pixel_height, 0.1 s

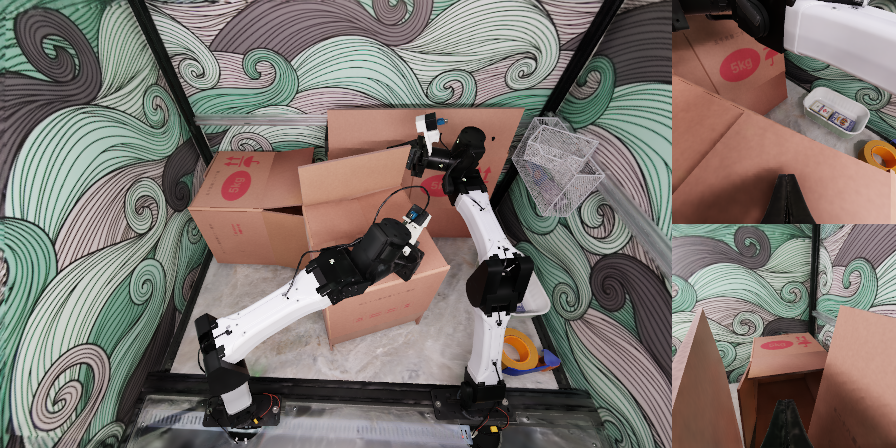R 133 461 625, -98 -8 20, 20 3 98, 0. L 165 537 378, 67 44 60, 67 -1 -74, 0. Camera 911, -2 77 64, 100 2 0

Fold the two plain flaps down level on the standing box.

R397159458501502491500 L413246368498498501500
